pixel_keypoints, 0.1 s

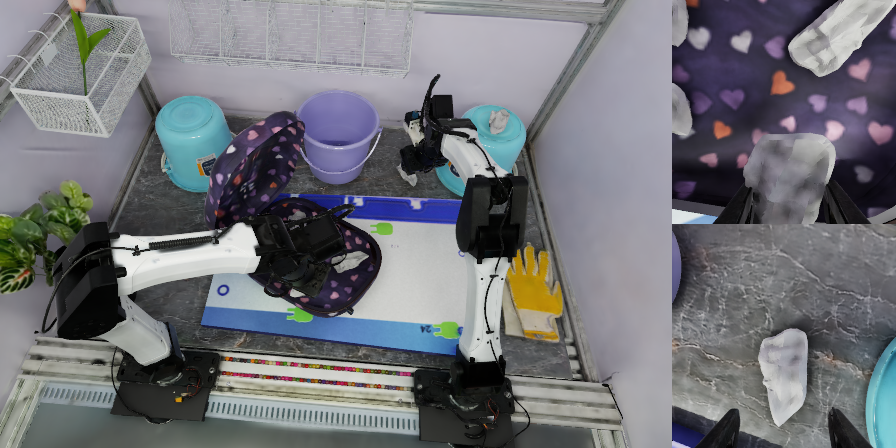R 207 -160 1038, -16 11 98, 94 -27 18, 57. L -56 116 816, 15 32 94, 90 36 -26, 43. Camera 865, 2 -53 -85

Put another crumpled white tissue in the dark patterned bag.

R596388499563415496591402500 L465563494491591495467575494
